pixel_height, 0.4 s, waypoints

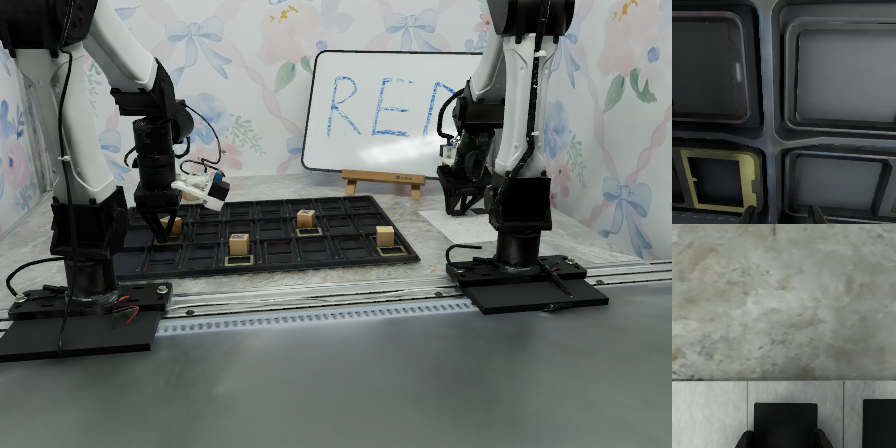R 249 357 1142, -8 91 41, 97 -1 22, 30. L -298 334 934, -2 100 8, 15 9 -98, 27. Camera 373, 0 32 95, 100 0 0

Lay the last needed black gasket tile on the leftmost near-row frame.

R442172096501485501494 L131190114498472489501
